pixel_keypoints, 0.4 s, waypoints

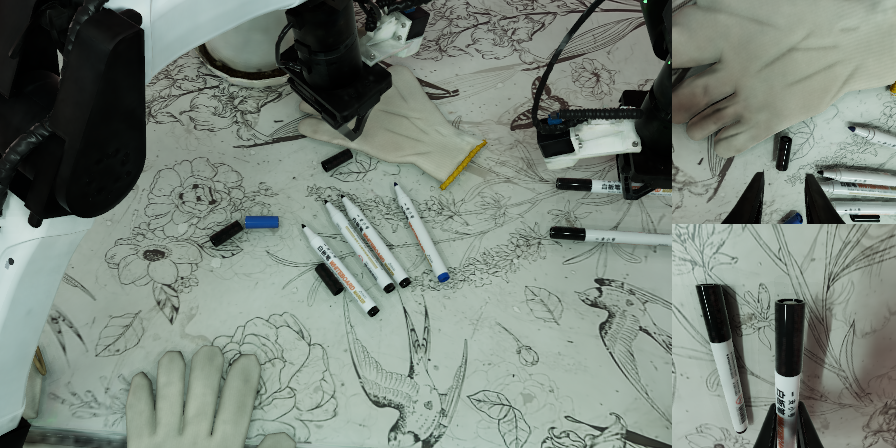R 309 -41 794, 1 52 86, 8 -85 51, 12. L 8 -108 804, 13 47 87, 66 62 -43, 28. Camera 703, 0 -51 -86

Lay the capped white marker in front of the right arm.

R838330500797453504794430496 L498256523511397517484349518
